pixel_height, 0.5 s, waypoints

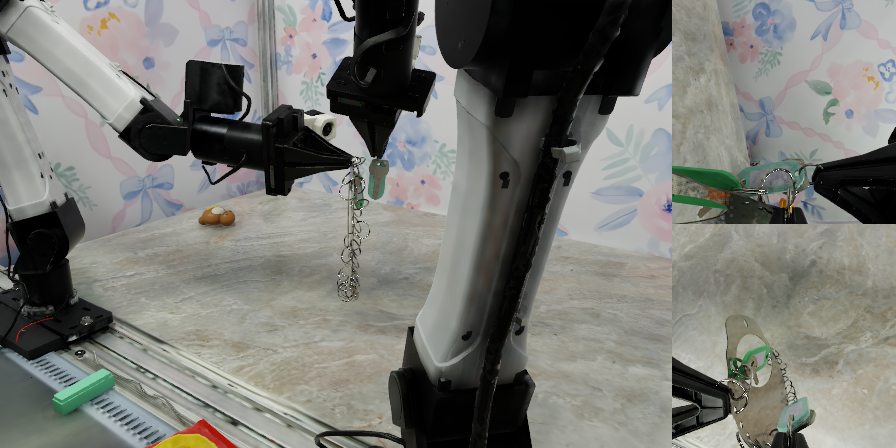R 48 111 623, 1 87 50, 94 17 -30, 2. L 3 135 660, 94 10 -32, 2 -97 -25, 2. Camera 361, 0 31 95, 100 1 0

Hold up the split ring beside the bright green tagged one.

R374149243500500500498 L339161224503500499498
